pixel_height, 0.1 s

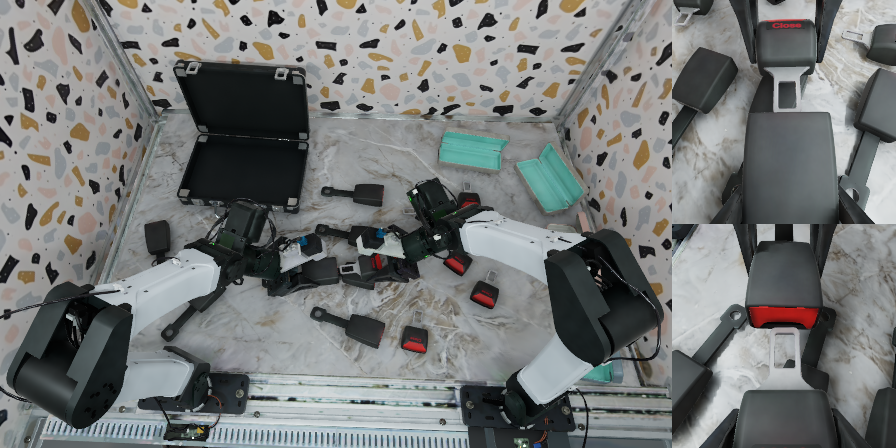R 74 747 337, -75 65 -10, -13 1 99, 51. L -46 743 320, 77 63 10, 14 -2 -99, 48. Camera 823, 0 86 51, 100 0 0

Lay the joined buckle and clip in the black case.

R370266078501500500459 L312273081500500500457
